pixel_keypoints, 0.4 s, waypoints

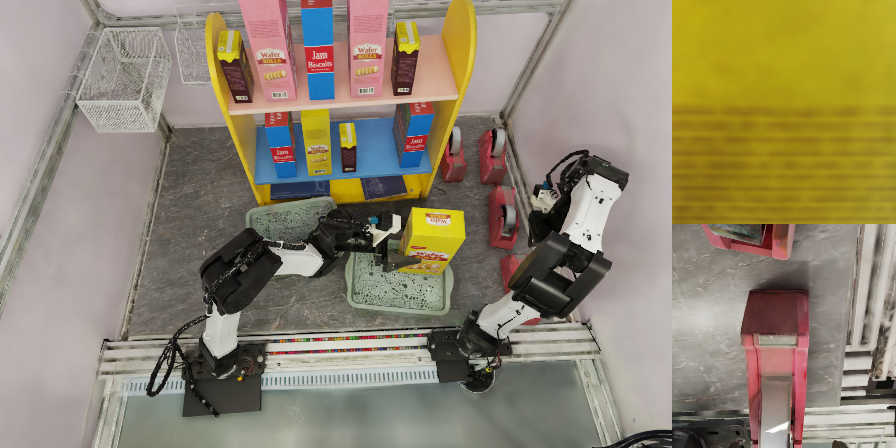R 489 46 905, 1 56 83, 100 1 -2, 40. L 179 44 867, 99 4 -10, -8 88 -46, 81. Camera 992, -2 -47 -88

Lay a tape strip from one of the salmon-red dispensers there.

R708509574678551561698552561 L526526500578562499577498503
